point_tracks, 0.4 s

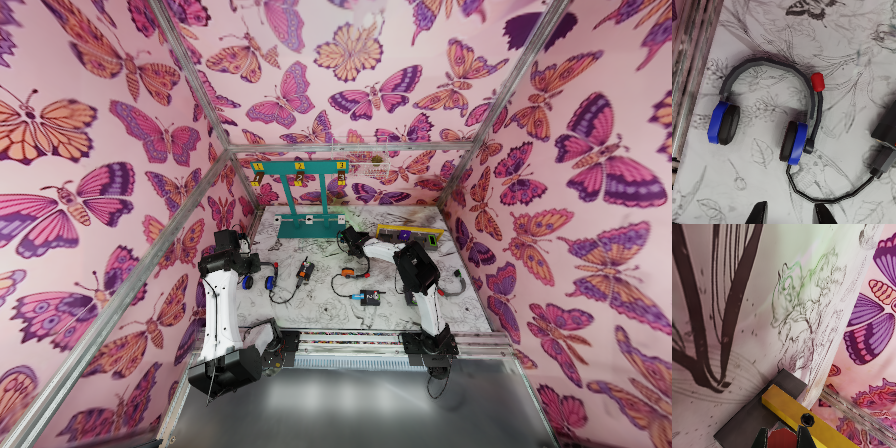R 160 71 985, 39 -21 89, -3 -98 -21, 14. L -321 162 723, -8 26 96, 97 -21 14, 23. Camera 872, -2 -63 -78
0: (360.0, 244.6, 0.877)
1: (366.5, 240.7, 0.988)
2: (366.5, 234.5, 0.981)
10: (239.6, 264.7, 0.607)
11: (258.2, 264.8, 0.726)
12: (246.7, 267.5, 0.720)

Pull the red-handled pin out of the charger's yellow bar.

0: (373.5, 238.8, 0.828)
1: (378.4, 241.1, 0.937)
2: (378.1, 237.1, 0.939)
10: (239.6, 264.6, 0.607)
11: (258.3, 264.7, 0.726)
12: (246.5, 267.5, 0.720)
